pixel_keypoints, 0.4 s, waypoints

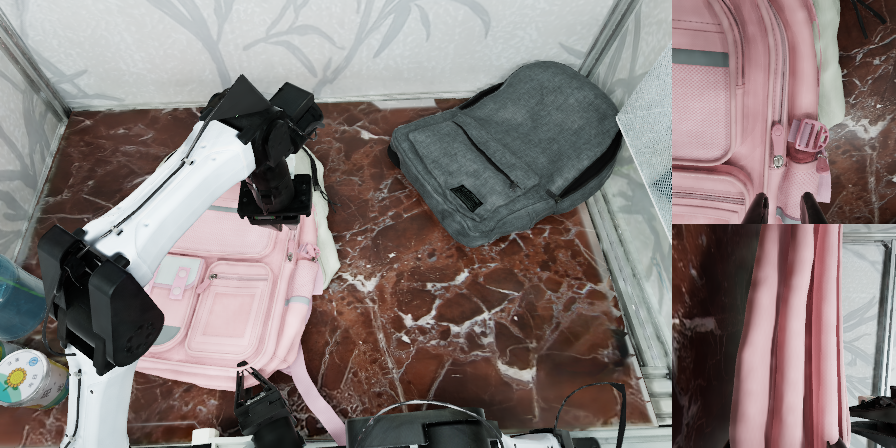R -134 229 705, -47 -69 54, -9 -57 -81, 40. L -79 0 733, 9 48 87, 100 -3 -9, 18. Camera 789, -2 -48 -87

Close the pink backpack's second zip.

R445836500415726478411720523 L437440534464507524439507524
